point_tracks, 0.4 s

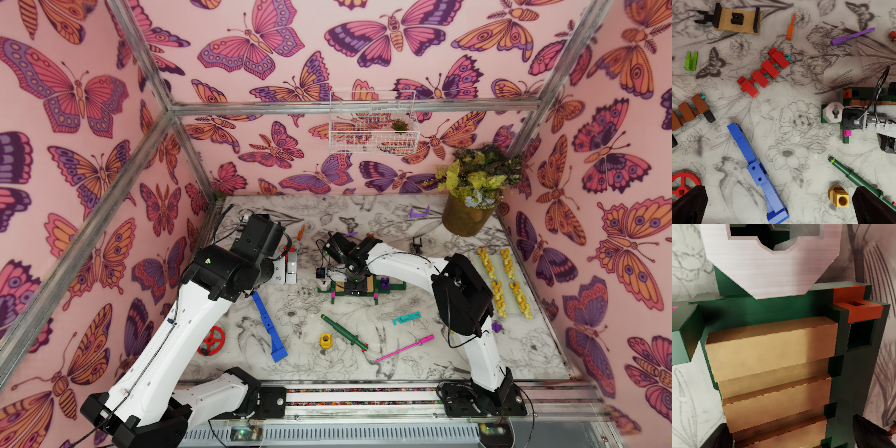R 59 177 929, 1 38 92, 2 -92 38, 70. L -156 101 693, 1 9 100, 100 -1 0, 96. Camera 885, -2 -63 -78
0: (356.4, 270.7, 0.818)
1: (354.6, 293.8, 0.912)
2: (354.5, 265.7, 0.946)
10: (256.3, 269.9, 0.573)
11: (294.7, 266.4, 0.692)
12: (246.0, 267.0, 0.693)

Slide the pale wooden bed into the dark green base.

0: (356.3, 270.3, 0.822)
1: (354.7, 293.1, 0.916)
2: (354.7, 265.3, 0.950)
10: (256.3, 269.9, 0.573)
11: (294.7, 266.4, 0.693)
12: (245.9, 267.0, 0.693)
